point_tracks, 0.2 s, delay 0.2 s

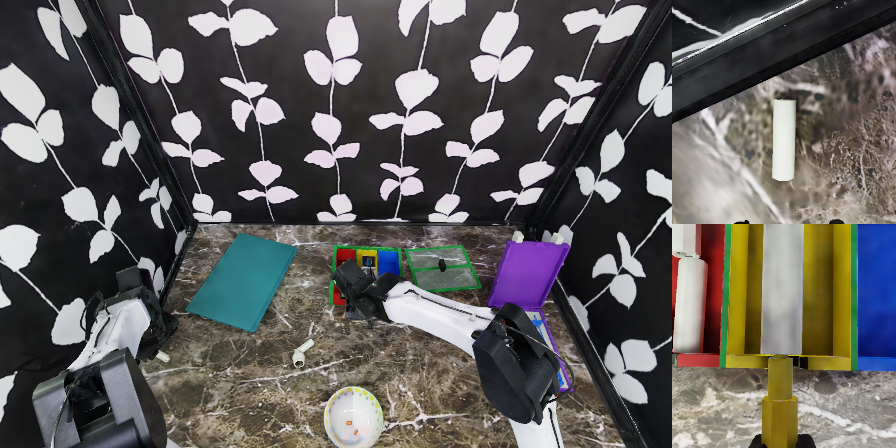R 77 209 859, 4 24 97, 100 4 -5, 14. L -417 278 779, -28 57 77, 42 -65 63, 36. Camera 836, -1 -70 -72
0: (368.6, 305.3, 0.743)
1: (359.3, 305.5, 0.860)
2: (372.6, 306.1, 0.858)
10: (148.1, 327.1, 0.686)
11: (164.8, 333.8, 0.797)
12: (146.6, 354.9, 0.762)

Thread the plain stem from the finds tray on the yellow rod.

0: (368.6, 305.2, 0.745)
1: (362.3, 305.0, 0.862)
2: (370.1, 305.4, 0.860)
10: (148.1, 327.1, 0.686)
11: (164.8, 333.7, 0.797)
12: (146.4, 355.0, 0.762)
